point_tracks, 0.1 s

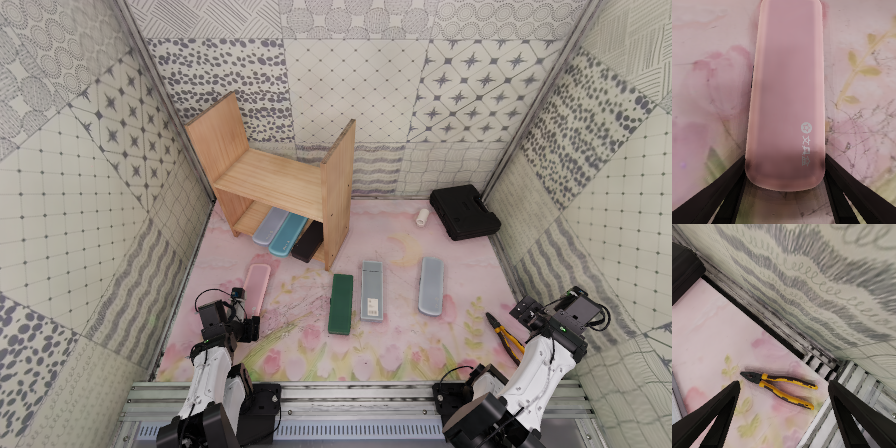R 542 258 755, 49 16 85, 64 60 -48, 92. L -281 299 887, 3 3 100, 100 5 -3, 75. Camera 898, 1 -63 -78
0: (548.4, 329.0, 0.653)
1: (521.9, 306.4, 0.782)
2: (563.9, 338.6, 0.729)
10: (229.4, 334.4, 0.767)
11: (260.1, 321.7, 0.886)
12: (229.9, 319.8, 0.889)

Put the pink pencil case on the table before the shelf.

0: (548.5, 328.9, 0.653)
1: (521.8, 306.4, 0.782)
2: (563.8, 338.6, 0.729)
10: (229.5, 335.0, 0.767)
11: (257.5, 322.3, 0.886)
12: (232.6, 320.8, 0.889)
